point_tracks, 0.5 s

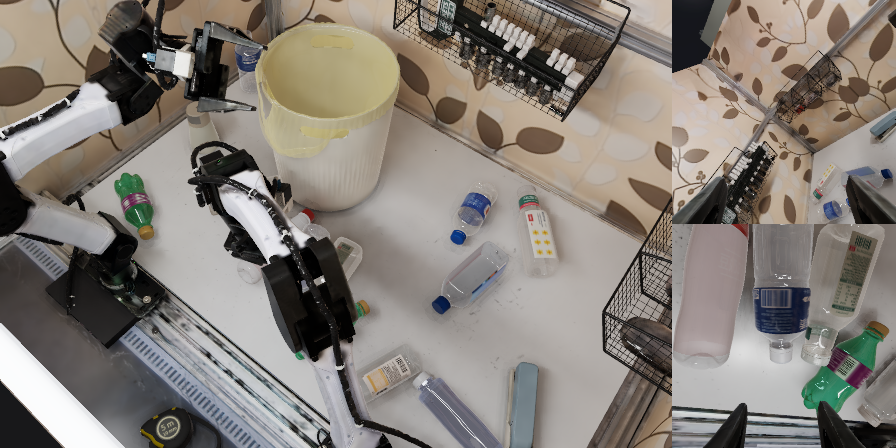R -110 66 1087, 24 53 82, 92 15 -37, 46. L -121 -211 885, 90 28 -34, -21 95 23, 80. Camera 1065, 0 -57 -82
0: (249.4, 225.7, 0.989)
1: (257.4, 258.1, 1.099)
2: (290.2, 264.7, 1.075)
10: (184.2, 61.5, 0.926)
11: (246.0, 111.8, 0.897)
12: (258.2, 41.7, 0.873)

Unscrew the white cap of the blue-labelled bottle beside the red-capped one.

0: (257.0, 248.0, 1.035)
1: (264.0, 276.2, 1.146)
2: (295.7, 282.7, 1.122)
10: (184.2, 61.5, 0.926)
11: (246.0, 112.2, 0.897)
12: (258.3, 41.3, 0.873)
